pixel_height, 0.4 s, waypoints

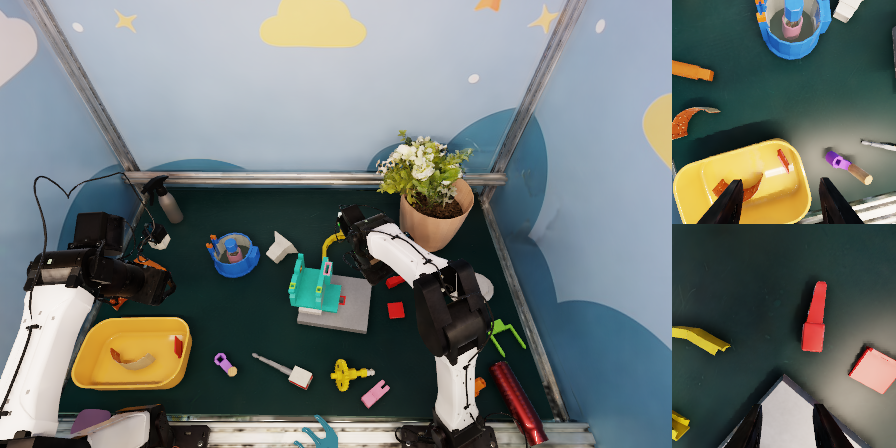R 108 815 501, 21 95 23, 51 9 -85, 39. L -372 667 376, 10 91 41, 97 1 -26, 55. Camera 898, 0 77 63, 100 0 0

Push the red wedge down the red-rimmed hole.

R385276069499509482500 L158285231500500500501
